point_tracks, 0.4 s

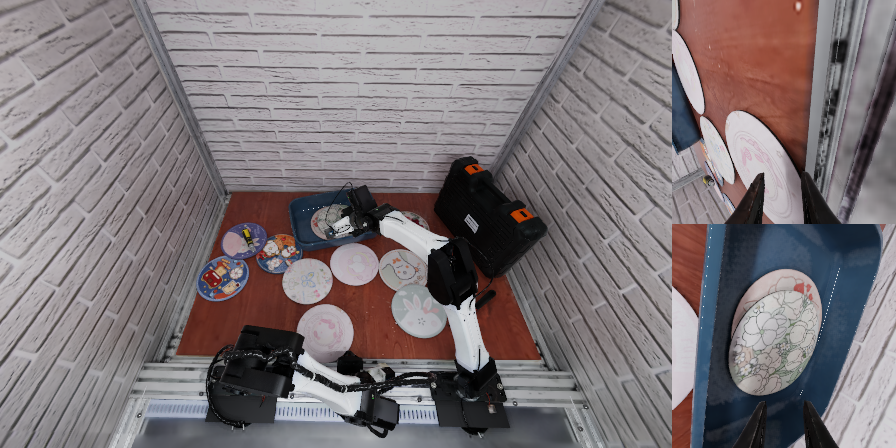R 39 -10 984, -34 4 94, -40 -91 -11, 27. L 37 388 779, 1 -10 100, -1 100 10, 28. Camera 886, 1 -63 -78
0: (360.7, 219.6, 0.871)
1: (349.3, 227.2, 0.987)
2: (344.1, 215.5, 0.982)
10: (350.8, 388.0, 0.659)
11: (348.8, 366.7, 0.781)
12: (349.0, 351.0, 0.777)

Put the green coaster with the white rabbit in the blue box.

0: (367.0, 217.8, 0.835)
1: (360.4, 236.5, 0.950)
2: (348.5, 208.7, 0.951)
10: (349.2, 388.6, 0.677)
11: (348.7, 367.6, 0.799)
12: (348.7, 352.4, 0.794)
